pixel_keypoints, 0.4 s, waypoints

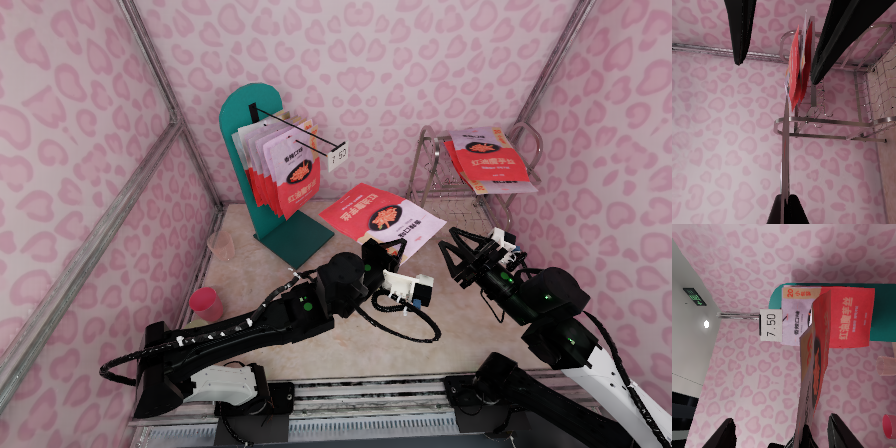R 238 33 583, -62 -69 39, -10 55 83, 50. L 137 42 587, 70 -53 47, 8 71 70, 3. Camera 870, 0 -66 -75

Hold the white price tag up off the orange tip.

R658598526616521533604550534 L504600448545546449544536461
